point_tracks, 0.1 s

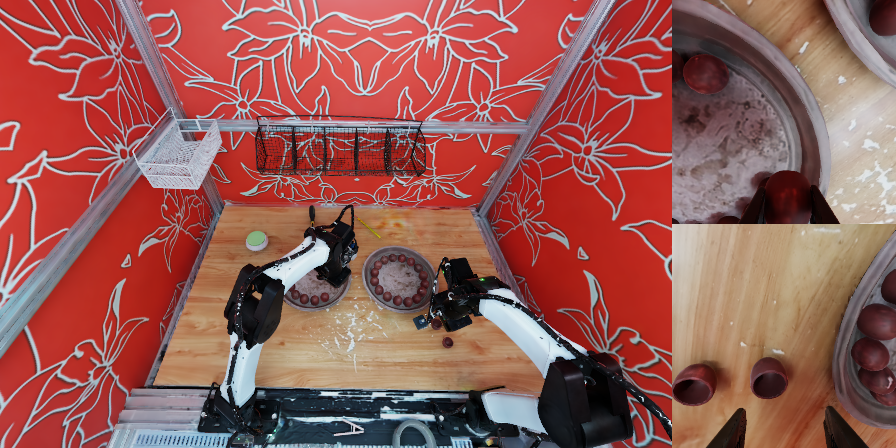R 311 277 812, -8 53 84, -35 -81 48, 48. L 0 189 890, 13 59 80, 76 45 -46, 29. Camera 861, 1 -66 -75
0: (458.2, 305.5, 0.711)
1: (446.1, 328.0, 0.796)
2: (434.1, 306.1, 0.828)
10: (330.7, 264.3, 0.795)
11: (341.6, 285.9, 0.879)
12: (330.2, 277.7, 0.902)

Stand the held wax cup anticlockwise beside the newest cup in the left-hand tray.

0: (455.5, 308.0, 0.718)
1: (446.2, 331.4, 0.799)
2: (434.2, 309.7, 0.835)
10: (331.5, 265.3, 0.794)
11: (338.6, 287.4, 0.879)
12: (328.4, 279.6, 0.897)
